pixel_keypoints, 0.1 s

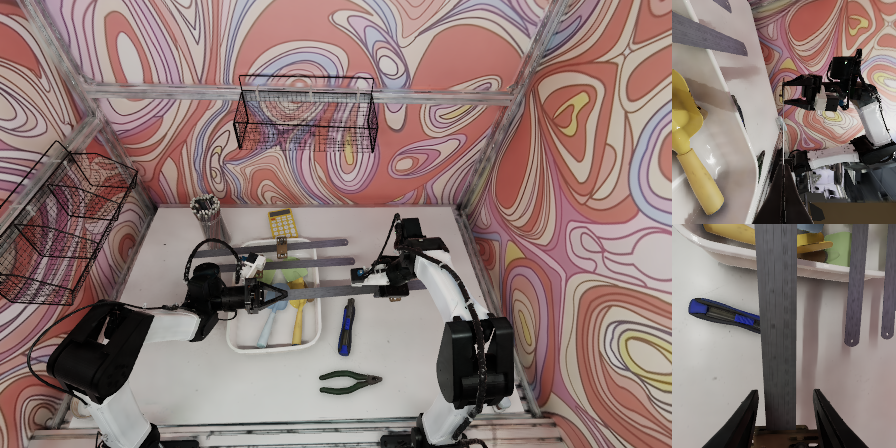R 108 165 875, -41 45 80, -12 -89 44, 51. L -136 178 834, 98 -4 20, 16 -47 -87, 1. Camera 910, 3 -64 -76

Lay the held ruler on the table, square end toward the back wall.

R566570503542615499537572504 L398610500447604504447605496
